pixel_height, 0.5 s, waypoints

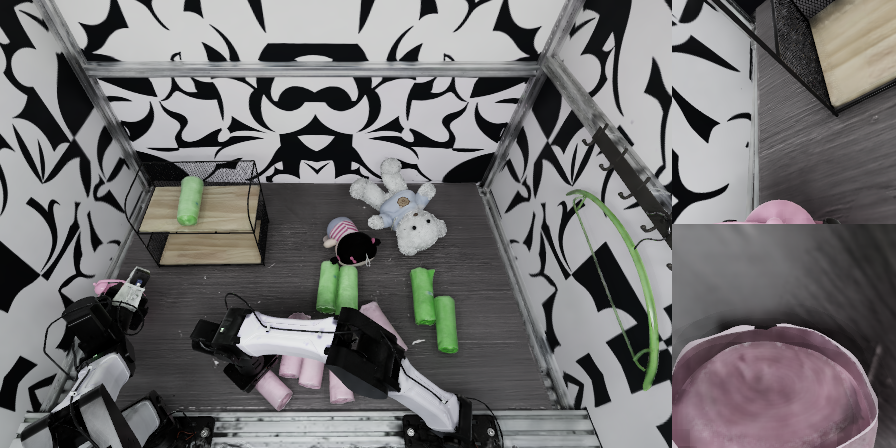R -168 881 246, 2 100 -1, 64 0 77, 38. L -487 791 417, -23 38 90, 78 62 -6, 34. Camera 899, 1 79 62, 100 -2 0

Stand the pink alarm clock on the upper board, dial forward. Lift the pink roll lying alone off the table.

R253361090502506507462 L127258220497495497466
